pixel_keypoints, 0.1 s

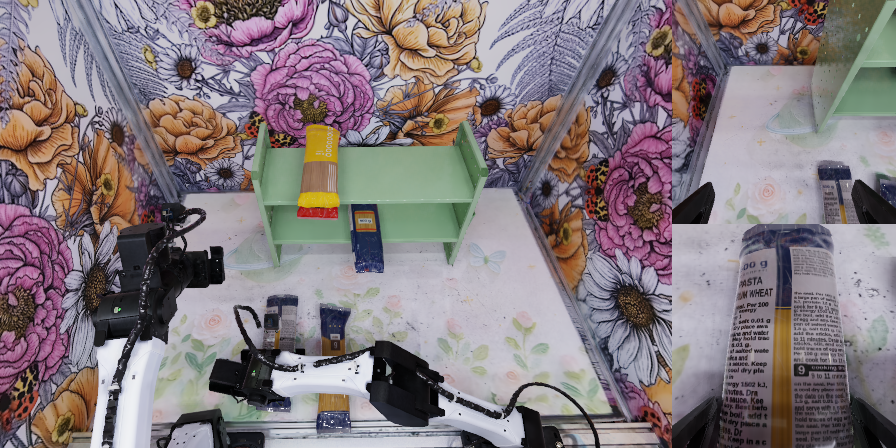R -139 309 888, -1 0 100, 100 -1 1, 94. L -272 57 723, -2 -26 97, 100 -1 1, 94. Camera 894, 0 -64 -77

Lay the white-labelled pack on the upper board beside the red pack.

R433725498419694498464694498 L335580500
